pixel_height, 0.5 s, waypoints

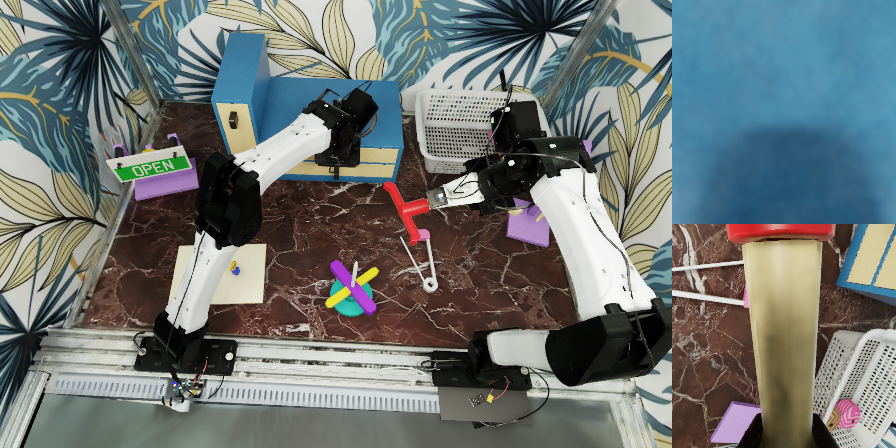R 270 614 444, -12 91 40, -28 -42 86, 21. L 19 732 632, 1 88 47, 100 1 -3, 38. Camera 848, 2 86 52, 100 -2 0

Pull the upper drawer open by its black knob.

R467194234500500500479 L337158118500500500499
